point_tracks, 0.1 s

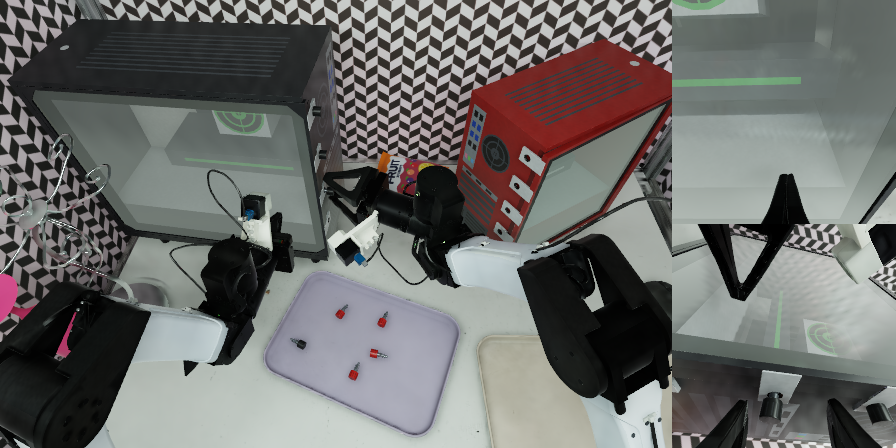R -4 -61 716, -89 -34 30, -13 -44 -89, 56. L -104 -7 753, 22 -69 69, 97 12 -19, 0. Camera 725, -8 -62 -78
0: (399.8, 211.7, 0.679)
1: (336.4, 199.0, 0.749)
2: (330.1, 175.9, 0.682)
10: (254.0, 271.9, 0.670)
11: (283.0, 220.6, 0.751)
12: (272.4, 219.3, 0.755)

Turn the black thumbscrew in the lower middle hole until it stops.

0: (408.5, 200.8, 0.696)
1: (341.0, 197.7, 0.756)
2: (334.7, 180.9, 0.685)
10: (254.7, 270.7, 0.672)
11: (283.4, 219.6, 0.752)
12: (272.7, 218.3, 0.756)
